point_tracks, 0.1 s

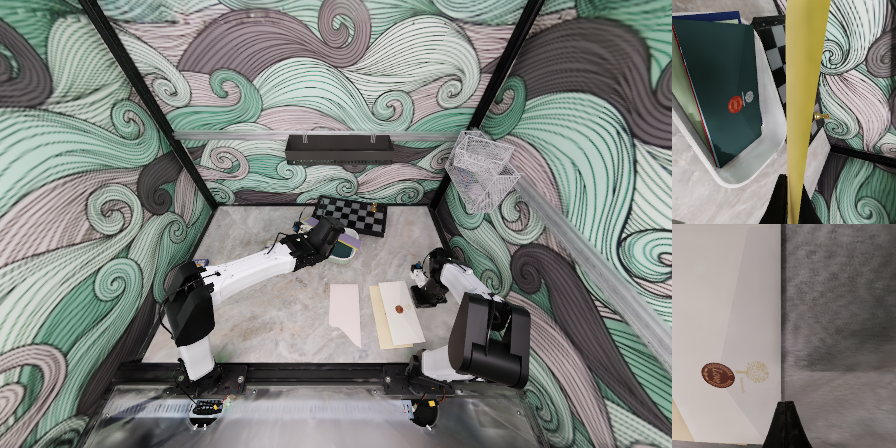R 293 283 756, -7 66 75, 99 -4 13, 0. L -19 36 760, 18 -22 96, 40 -88 -27, 4. Camera 801, 0 -65 -76
0: (433.0, 289.4, 0.666)
1: (416.4, 304.5, 0.755)
2: (421.7, 304.0, 0.757)
10: (322.3, 244.7, 0.645)
11: (331.8, 231.2, 0.757)
12: (329.2, 237.1, 0.763)

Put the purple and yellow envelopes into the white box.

0: (433.0, 289.6, 0.664)
1: (416.3, 304.2, 0.753)
2: (421.6, 303.7, 0.756)
10: (320.3, 234.7, 0.694)
11: (322.7, 222.0, 0.807)
12: (321.0, 226.8, 0.812)
